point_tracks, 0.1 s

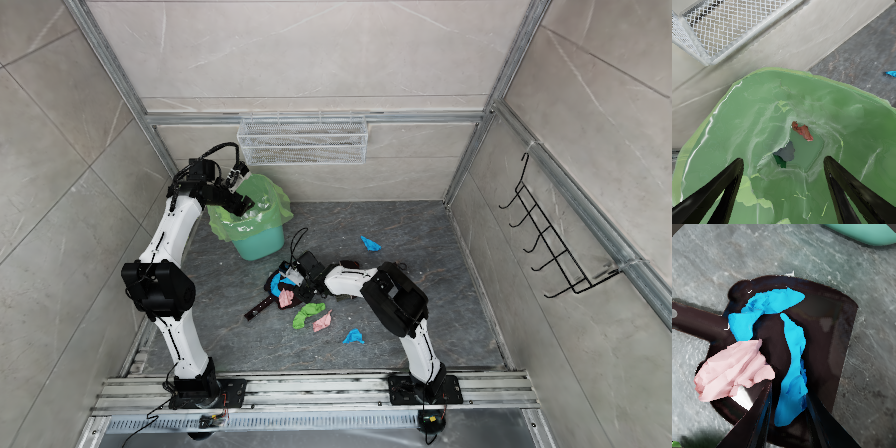R -129 232 956, -47 33 82, 49 -67 55, 31. L -320 -89 907, 28 -3 96, 81 55 -22, 86. Camera 902, 0 -64 -77
0: (313.5, 283.9, 0.858)
1: (296.0, 294.7, 0.942)
2: (304.0, 283.2, 0.971)
10: (216.6, 195.5, 0.792)
11: (253.2, 206.3, 0.896)
12: (230.4, 189.7, 0.919)

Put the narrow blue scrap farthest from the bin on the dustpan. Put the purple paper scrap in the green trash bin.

0: (313.6, 283.8, 0.858)
1: (296.2, 294.8, 0.942)
2: (304.2, 283.2, 0.970)
10: (217.3, 195.9, 0.795)
11: (253.7, 206.9, 0.898)
12: (231.1, 190.4, 0.922)
